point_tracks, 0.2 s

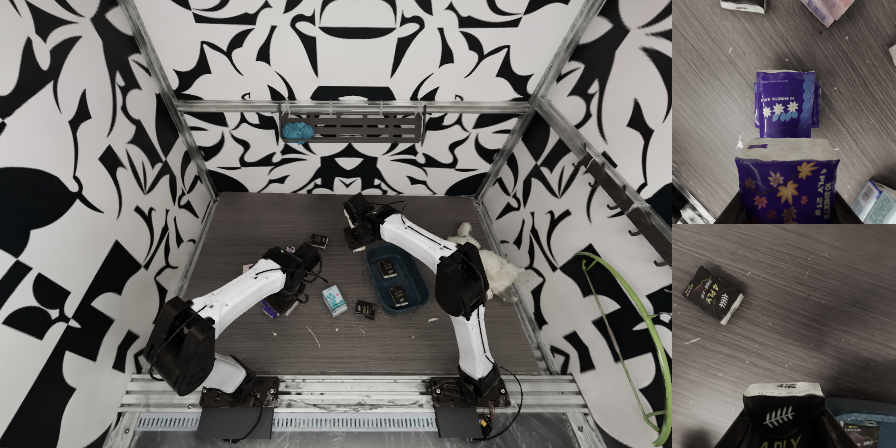R 63 52 956, -17 25 95, 93 -27 24, 37. L -155 222 824, -23 50 83, 60 -60 53, 41. Camera 897, 1 -62 -78
0: (364.2, 231.6, 0.841)
1: (346.8, 241.9, 0.949)
2: (362.4, 237.1, 0.962)
10: (286.2, 287.4, 0.724)
11: (289.8, 292.8, 0.840)
12: (275.1, 308.5, 0.807)

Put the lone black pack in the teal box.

0: (390.9, 239.2, 0.808)
1: (370.4, 246.5, 0.918)
2: (385.0, 242.9, 0.929)
10: (285.9, 286.8, 0.721)
11: (289.0, 292.4, 0.837)
12: (275.7, 306.8, 0.808)
